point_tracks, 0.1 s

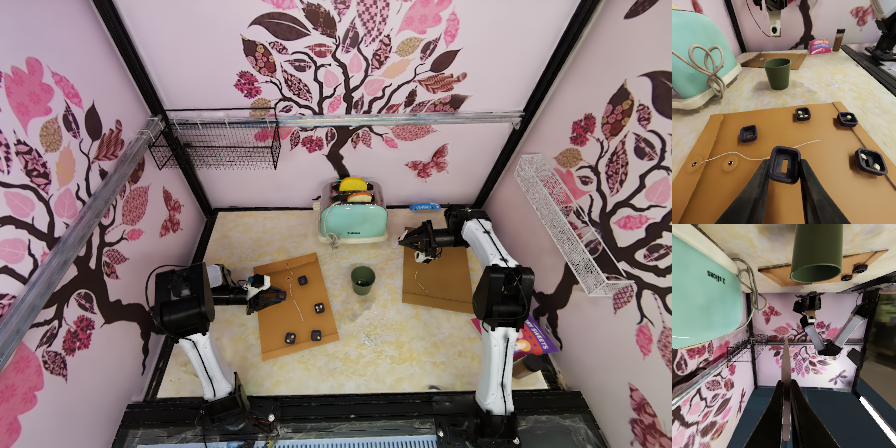R 206 51 869, -98 8 17, -5 76 -65, 9. L -190 228 904, 93 10 37, 15 79 -59, 31. Camera 907, 0 -65 -76
0: (444.4, 237.7, 0.848)
1: (402.8, 237.0, 0.878)
2: (403.9, 244.5, 0.859)
10: (236.8, 295.5, 0.860)
11: (276.7, 303.3, 0.889)
12: (276.3, 288.3, 0.919)

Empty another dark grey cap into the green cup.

0: (444.4, 237.7, 0.848)
1: (403.0, 238.1, 0.875)
2: (403.7, 243.3, 0.862)
10: (237.3, 300.0, 0.872)
11: (276.4, 306.3, 0.907)
12: (276.0, 294.4, 0.930)
